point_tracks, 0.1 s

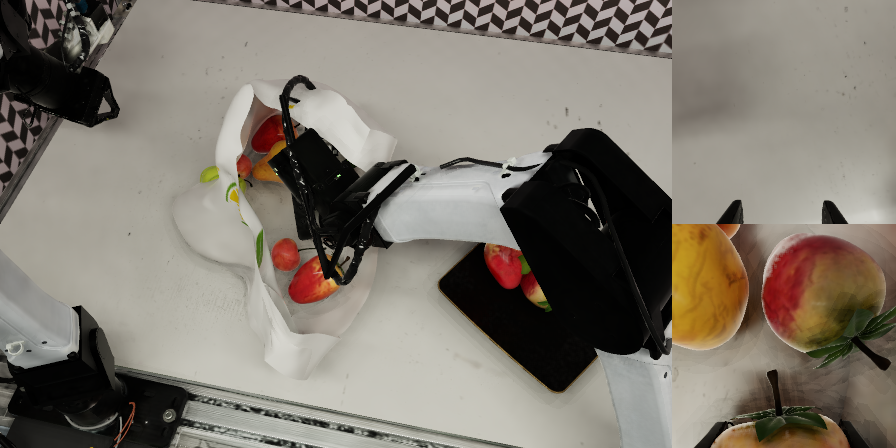R -10 -28 809, -10 -11 99, 98 -16 8, 54. L -320 -158 775, 19 9 98, 93 31 -21, 39. Camera 690, -1 -54 -84
0: (337.5, 211.7, 0.690)
1: (303.3, 208.3, 0.806)
2: (354.9, 200.3, 0.812)
10: (36.3, 76.3, 0.658)
11: (117.1, 112.3, 0.769)
12: (80.1, 100.6, 0.781)

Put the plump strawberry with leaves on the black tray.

0: (331.5, 207.5, 0.653)
1: (300.6, 204.7, 0.770)
2: (350.5, 197.7, 0.774)
10: (36.3, 76.3, 0.658)
11: (117.4, 112.4, 0.769)
12: (79.9, 100.6, 0.782)
